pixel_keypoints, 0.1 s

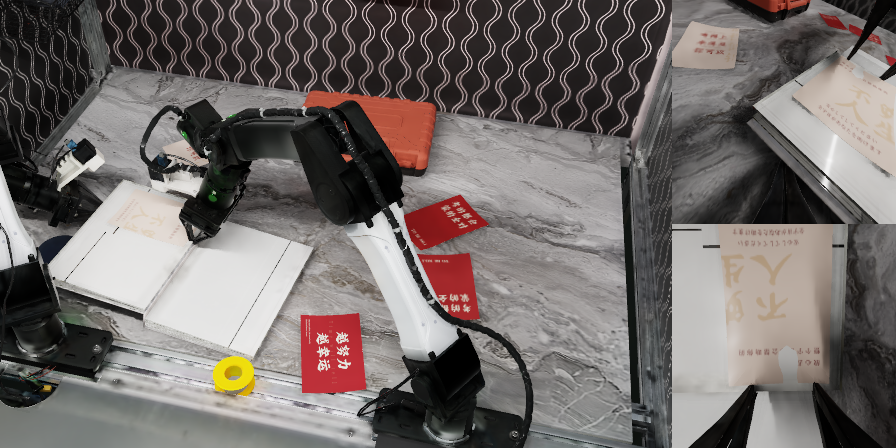R -224 3 1265, -38 56 74, 35 -66 67, 56. L -413 -22 1338, 81 29 51, 33 49 -80, 0. Camera 938, 0 -72 -70

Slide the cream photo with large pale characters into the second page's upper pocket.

R378438502360531502380490500 L202450500270486500269478500
